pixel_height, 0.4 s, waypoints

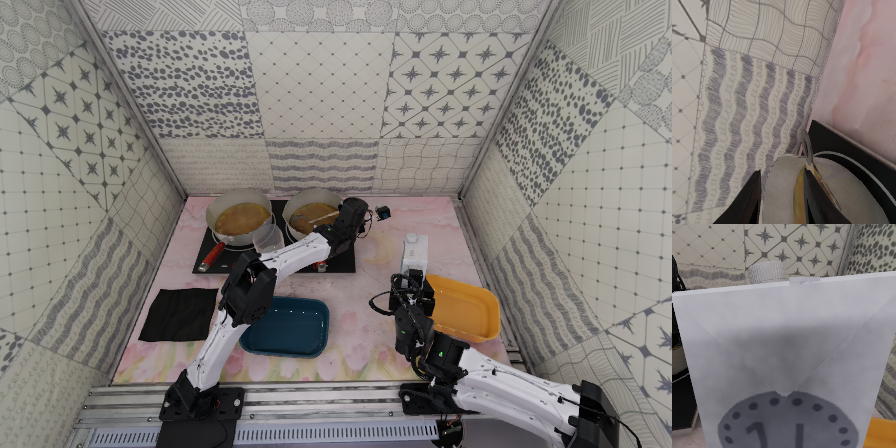R 204 667 371, 22 9 97, 97 -11 -21, 49. L 72 707 650, 20 35 92, 25 89 -39, 32. Camera 890, 1 78 63, 100 -1 0

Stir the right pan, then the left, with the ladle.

R450278210503564511457 L358207176512479485498
